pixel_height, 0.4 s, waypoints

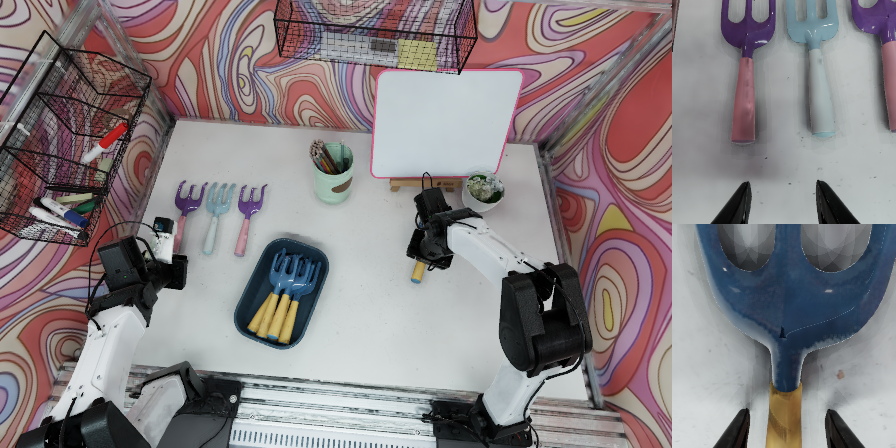R 239 839 304, 5 99 10, 92 0 -38, 47. L -351 768 271, -1 78 63, 99 9 -10, 43. Camera 857, 2 90 43, 100 -2 0

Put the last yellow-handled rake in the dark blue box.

R424257016500501500496 L176258089500500500501
